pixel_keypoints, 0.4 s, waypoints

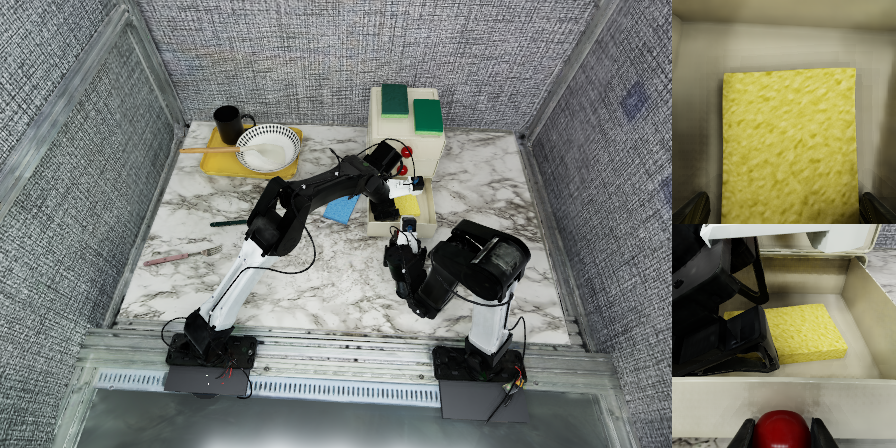R 175 30 994, 5 -63 77, 100 3 -4, 31. L 159 -57 1066, 47 28 84, 11 92 -38, 83. Camera 900, 0 -54 -84

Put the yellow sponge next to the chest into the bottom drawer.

R569565500562516499569517501 L539444489559495488552441492
